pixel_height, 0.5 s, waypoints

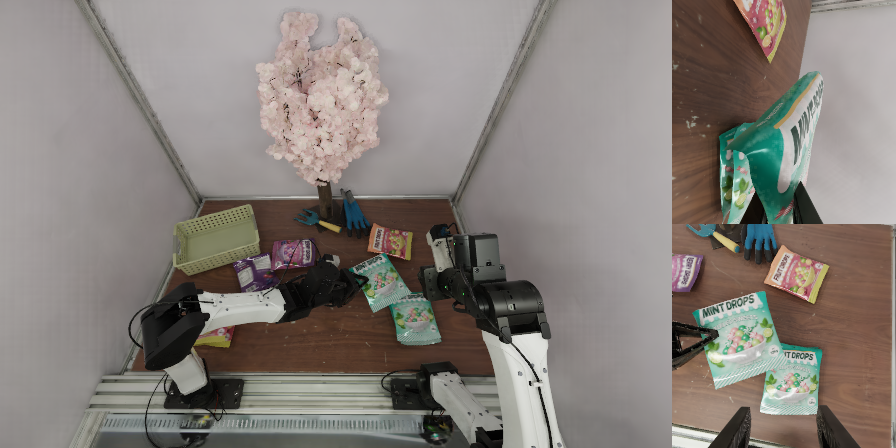R 209 560 316, -10 78 62, 99 1 16, 46. L 66 719 385, 77 44 46, 41 -89 18, 16. Camera 871, -1 76 65, 100 2 0

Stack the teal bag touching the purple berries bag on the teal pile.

R431275311500500500501 L402304116494560496484
